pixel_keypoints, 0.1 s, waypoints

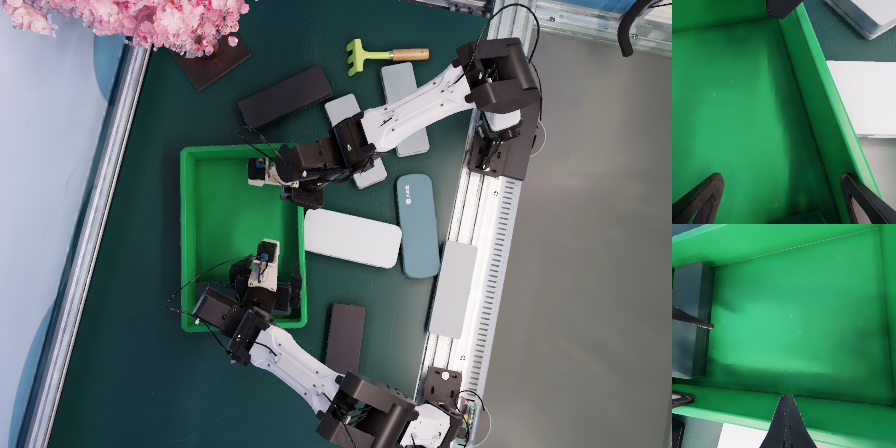R -98 -54 1113, -53 34 77, -2 -92 39, 0. L -125 81 1133, 15 -59 79, 98 19 -5, 91. Camera 1191, 0 -11 -99

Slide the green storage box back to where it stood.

R505422501470466500470452500 L445633474486567471427553466
